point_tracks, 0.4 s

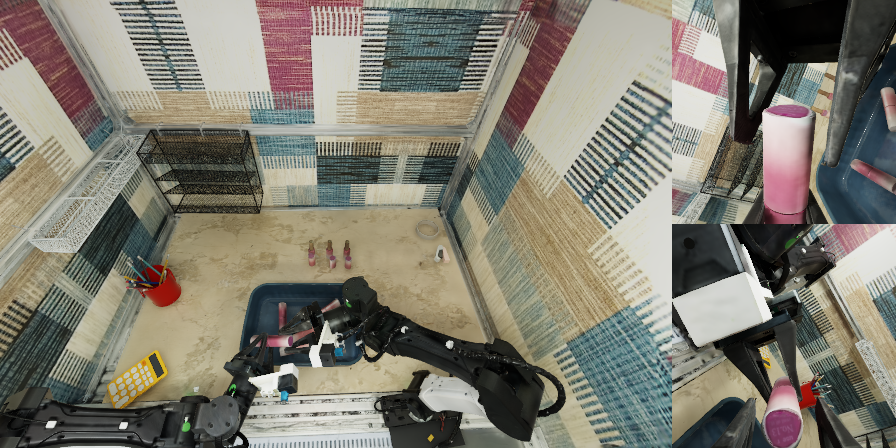R -107 256 647, -94 30 -18, -25 -94 -25, 44. L -160 267 666, 28 -66 69, 33 75 58, 24. Camera 911, 2 -66 -75
0: (338.6, 320.5, 0.668)
1: (291.9, 351.7, 0.655)
2: (283.5, 327.4, 0.639)
10: (238.8, 397.8, 0.583)
11: (270.3, 346.1, 0.679)
12: (261.3, 336.1, 0.654)

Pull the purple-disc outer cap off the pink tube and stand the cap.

0: (338.9, 321.6, 0.669)
1: (292.2, 352.6, 0.656)
2: (283.9, 328.3, 0.641)
10: (238.8, 397.8, 0.583)
11: (267.9, 343.5, 0.672)
12: (263.8, 339.0, 0.661)
